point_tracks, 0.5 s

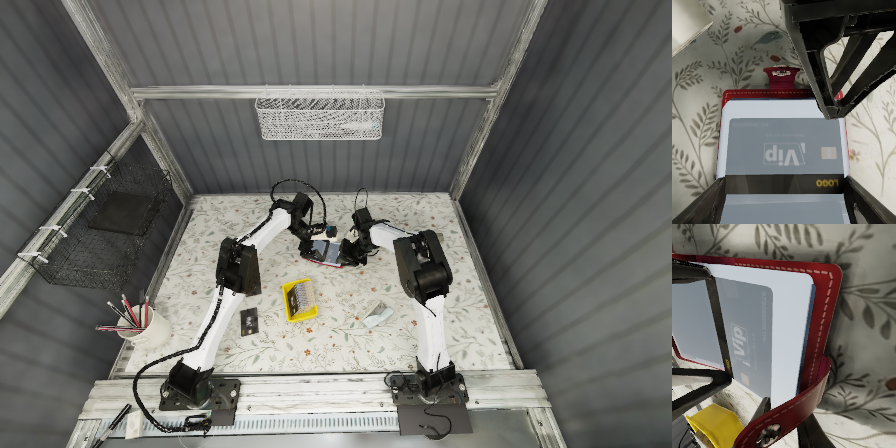R 17 135 1003, -54 50 68, 83 44 34, 16. L -46 95 1033, 60 60 53, -22 76 -61, 84. Camera 886, -1 -63 -78
0: (361.1, 247.1, 0.921)
1: (336.7, 259.8, 0.996)
2: (345.0, 263.8, 1.009)
10: (302.0, 230.7, 0.969)
11: (320.1, 261.6, 1.001)
12: (327.0, 238.5, 1.064)

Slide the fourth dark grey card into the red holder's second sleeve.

0: (360.4, 247.9, 0.925)
1: (336.6, 260.6, 1.001)
2: (345.0, 264.3, 1.014)
10: (303.1, 231.0, 0.970)
11: (321.9, 261.0, 1.004)
12: (328.3, 239.0, 1.063)
